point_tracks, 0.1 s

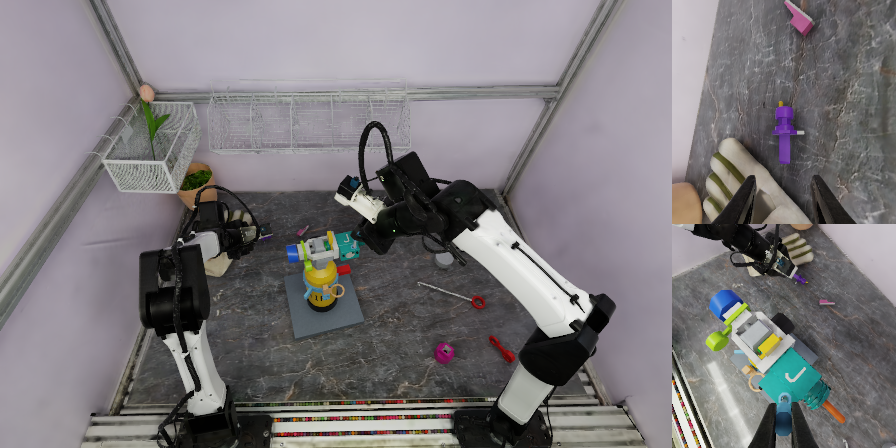R 45 19 690, -57 21 80, 52 -66 54, 13. L -262 44 1015, 28 -1 96, 27 96 -7, 38. Camera 878, 0 -63 -77
0: (398.9, 220.5, 0.594)
1: (353.6, 238.8, 0.681)
2: (361.3, 228.0, 0.699)
10: (226.8, 240.3, 0.899)
11: (252.5, 247.4, 1.012)
12: (247.7, 229.2, 1.017)

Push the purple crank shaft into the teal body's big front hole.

0: (400.0, 218.6, 0.597)
1: (356.3, 237.9, 0.686)
2: (363.3, 228.3, 0.702)
10: (226.7, 240.3, 0.899)
11: (252.5, 247.2, 1.012)
12: (247.8, 229.3, 1.017)
